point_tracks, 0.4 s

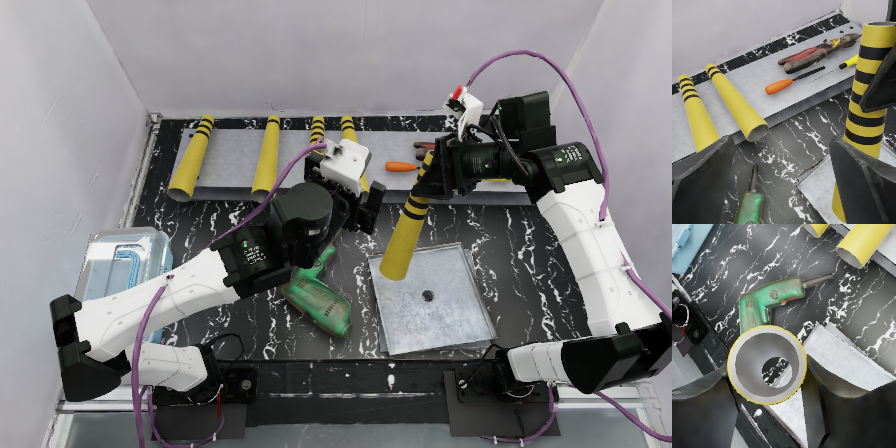R 154 -70 763, -76 -5 65, 63 -33 71, 37. L 36 -66 716, 49 -67 56, 87 44 -23, 72. Camera 940, -1 -51 -86
0: (492.3, 182.7, 0.685)
1: (416.1, 188.2, 0.742)
2: (431.8, 179.6, 0.783)
10: (320.5, 234.0, 0.649)
11: (382.9, 195.8, 0.705)
12: (333.6, 172.3, 0.727)

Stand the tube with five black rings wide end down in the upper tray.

0: (506.0, 214.3, 0.686)
1: (436.5, 208.0, 0.763)
2: (442.3, 202.1, 0.774)
10: (321.1, 236.0, 0.651)
11: (383.0, 199.3, 0.710)
12: (333.9, 175.5, 0.731)
